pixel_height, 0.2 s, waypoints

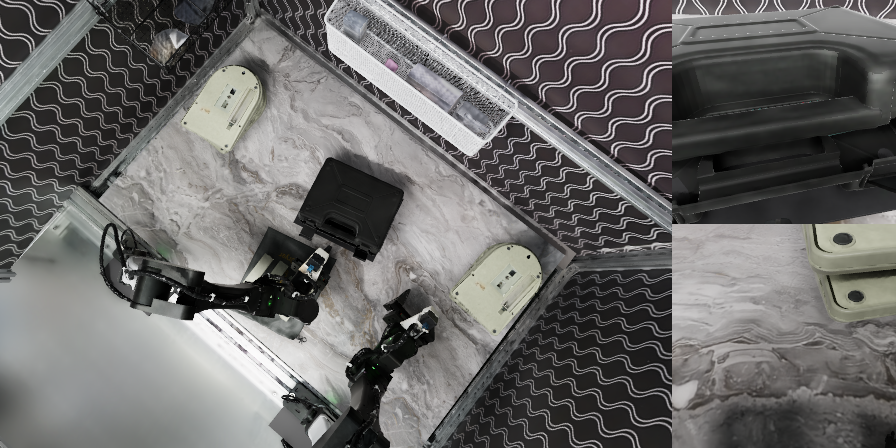R 217 1061 -82, 60 49 63, 67 10 -73, 93. L -22 1040 64, 57 29 77, 80 0 -60, 0. Camera 1096, 0 99 13, 100 0 0

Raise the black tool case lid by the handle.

R419307036 L329249056501501501500
